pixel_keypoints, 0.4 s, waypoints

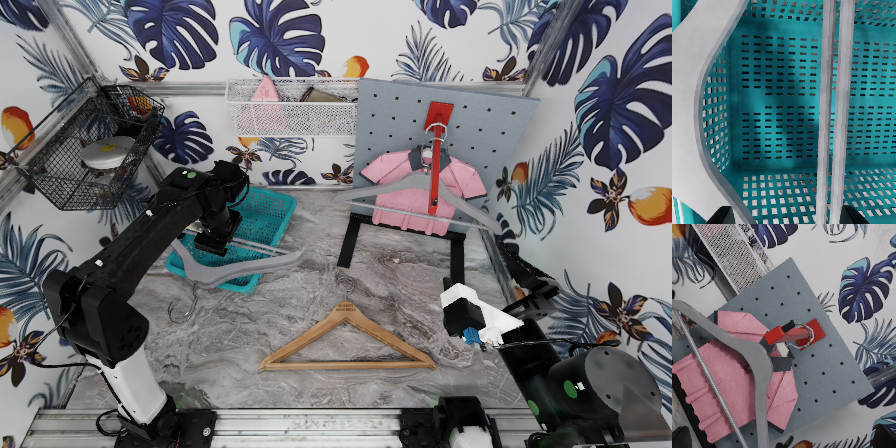R 201 64 430, -25 -77 59, 55 -61 -57, 93. L -281 44 741, -21 43 88, 26 -84 47, 53. Camera 798, 0 -63 -78

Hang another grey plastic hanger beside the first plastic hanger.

R690694500 L396490586407499576394538578
